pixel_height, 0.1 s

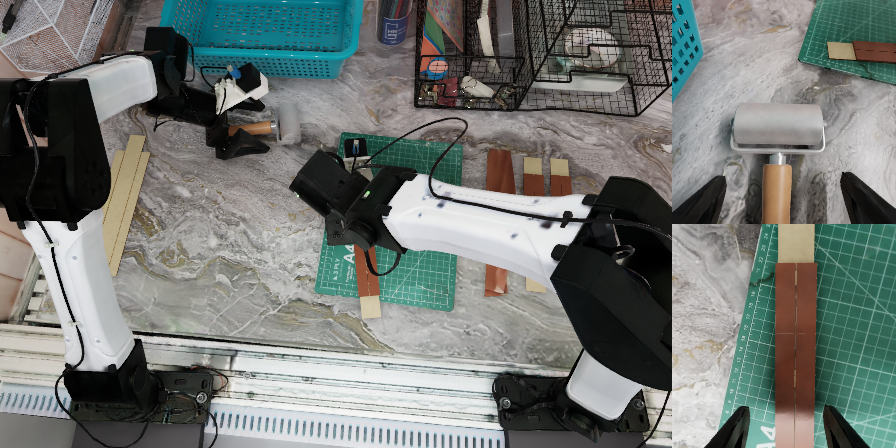R 10 677 268, -4 92 38, 100 2 8, 51. L -162 693 455, 76 64 8, 15 -5 -99, 86. Camera 721, -3 93 36, 100 4 0

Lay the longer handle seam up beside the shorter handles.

R362227018499500498501 L226130065489474516501
